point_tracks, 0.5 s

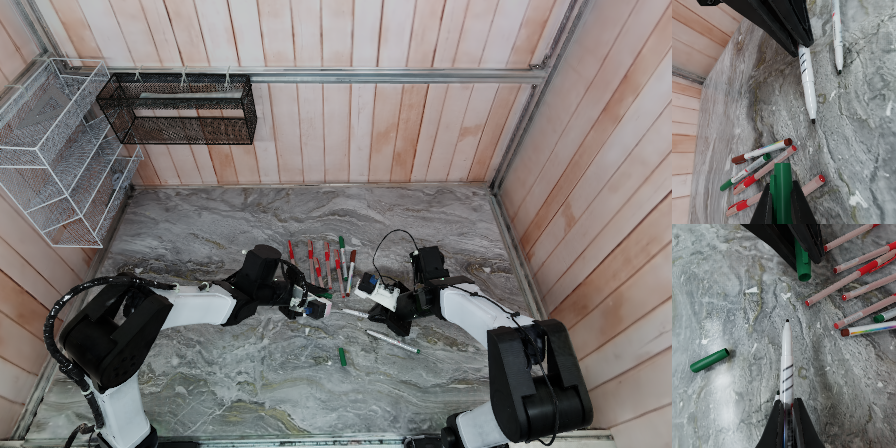R 86 207 880, -64 35 68, 31 -70 65, 9. L -33 163 909, 82 12 57, -21 97 9, 13. Camera 878, 0 -64 -77
0: (415.3, 304.7, 0.798)
1: (372.3, 321.1, 0.871)
2: (375.3, 310.4, 0.889)
10: (275.6, 292.6, 0.841)
11: (320.5, 300.5, 0.911)
12: (323.4, 287.1, 0.908)

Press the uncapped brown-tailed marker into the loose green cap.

0: (412.9, 297.8, 0.799)
1: (369.1, 311.1, 0.873)
2: (371.3, 303.6, 0.886)
10: (276.9, 292.4, 0.847)
11: (322.4, 298.6, 0.913)
12: (324.3, 290.4, 0.912)
